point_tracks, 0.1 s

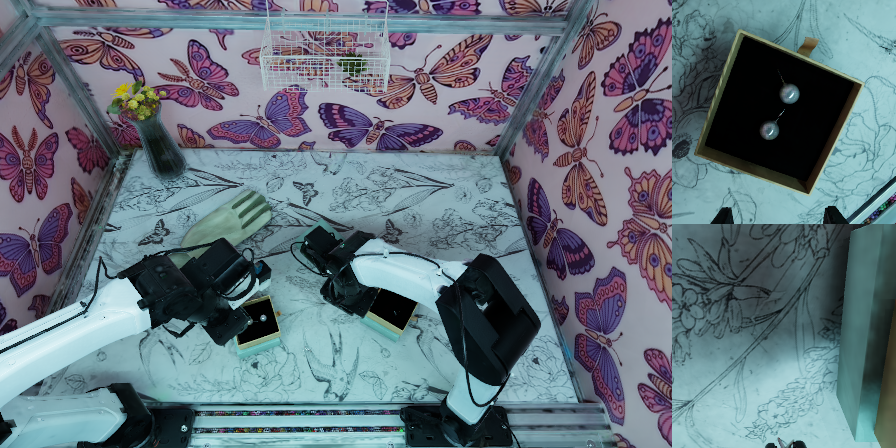R 29 178 841, 3 49 87, 86 43 -28, 9. L -195 185 739, 14 41 90, 69 61 -39, 44. Camera 851, 3 -56 -83
0: (349.1, 285.6, 0.737)
1: (343.4, 301.8, 0.845)
2: (355.1, 308.4, 0.837)
10: (207.1, 306.7, 0.631)
11: (244.6, 332.3, 0.726)
12: (225.1, 308.8, 0.751)

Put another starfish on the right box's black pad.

0: (349.1, 285.2, 0.735)
1: (344.2, 301.9, 0.843)
2: (354.1, 307.5, 0.836)
10: (207.1, 306.6, 0.631)
11: (244.8, 332.5, 0.726)
12: (225.0, 308.6, 0.751)
